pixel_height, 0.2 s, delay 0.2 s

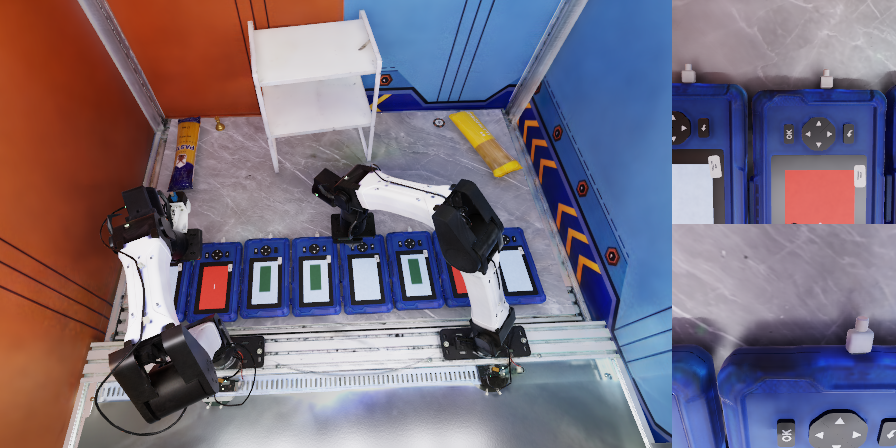R 41 855 436, 1 100 -2, 100 -1 4, 0. L -334 776 379, -2 93 36, 100 0 5, 0. Camera 912, 0 87 50, 100 0 0

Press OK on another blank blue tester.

R352247034500500499500
